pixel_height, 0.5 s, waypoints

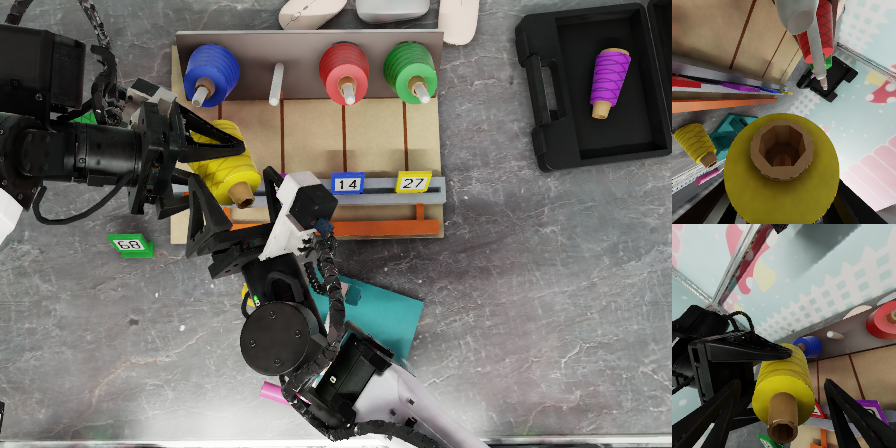R -87 524 95, -38 11 92, 74 64 23, 85. L -105 533 112, 86 50 1, 42 -72 55, 63. Camera 719, 3 99 10, 100 -3 0

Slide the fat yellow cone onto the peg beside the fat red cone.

R236185191500499497431 L222169186500500500459
